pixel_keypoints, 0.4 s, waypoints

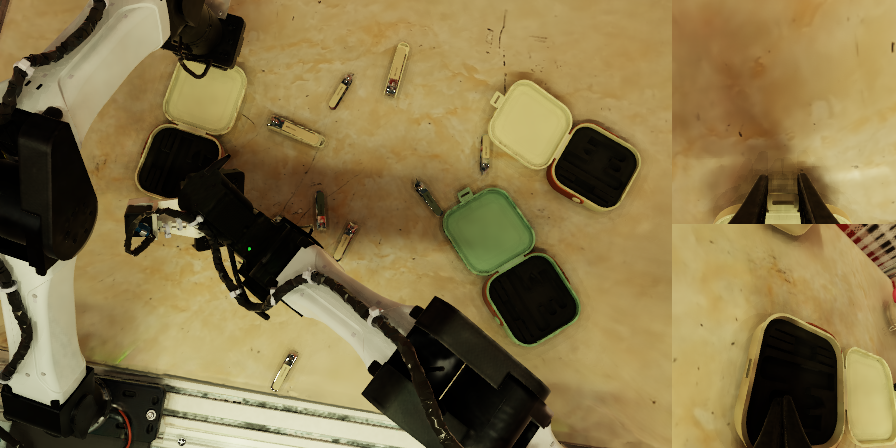R -201 -50 760, -62 -39 68, 11 -91 -41, 0. L -168 -250 794, 7 -5 100, 96 29 -5, 20. Camera 767, 0 -18 -98

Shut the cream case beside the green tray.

R400498514359461516359441516 L339179398383230414357219414
